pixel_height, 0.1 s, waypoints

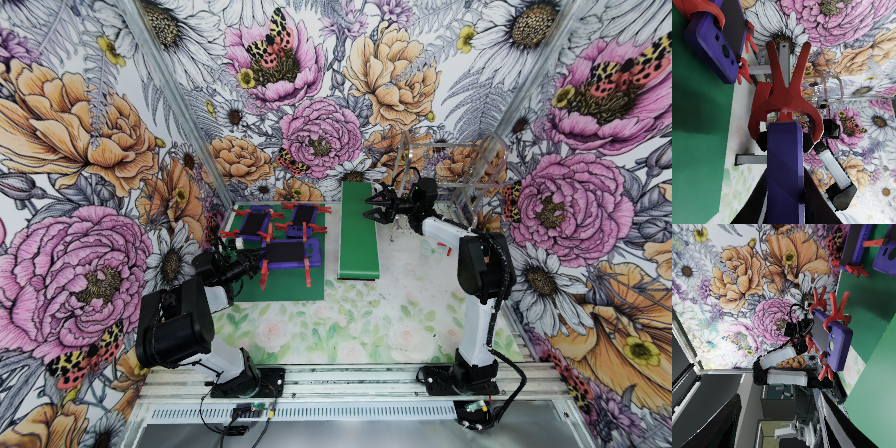R 106 520 511, -99 -1 -11, -1 100 0, 62. L -233 636 413, 74 7 66, 9 -100 1, 22. Camera 796, 0 76 65, 100 0 0

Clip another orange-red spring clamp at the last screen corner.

R368208275500500500501 L266261118499495504478
